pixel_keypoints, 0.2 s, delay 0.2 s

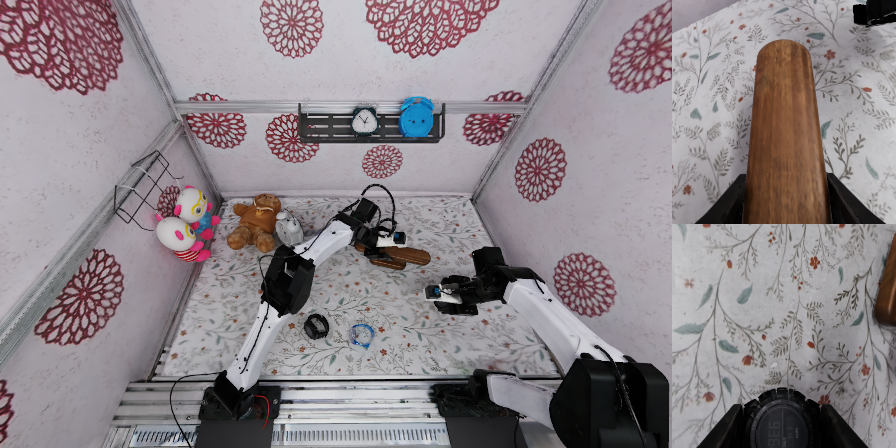R 313 226 736, -38 42 82, 1 -89 46, 53. L 188 92 851, 76 43 49, -24 88 -40, 51. Camera 799, 0 -64 -77

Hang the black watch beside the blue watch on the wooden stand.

R649578538607597530606567515 L528522507552557500556535494
